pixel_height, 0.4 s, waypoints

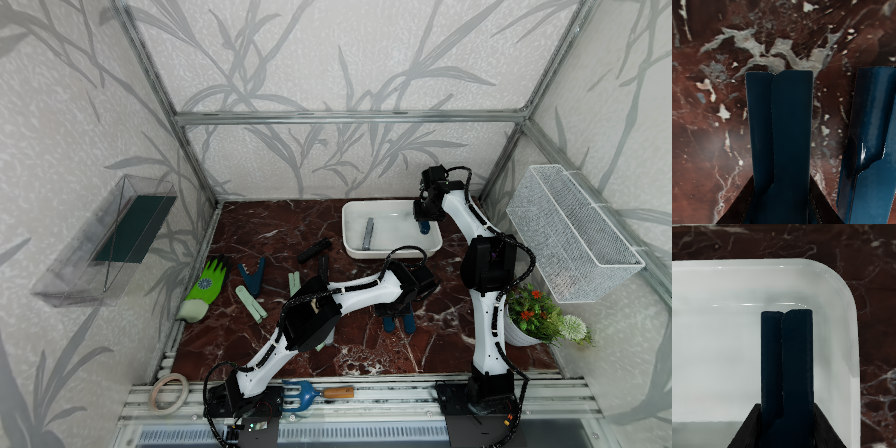R 307 772 676, 0 91 41, 100 1 0, 30. L 153 847 357, -1 99 16, 100 1 1, 30. Camera 882, -1 77 64, 100 1 0

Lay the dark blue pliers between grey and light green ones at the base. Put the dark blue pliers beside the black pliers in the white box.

R418229043499500500497 L387312023500499500497
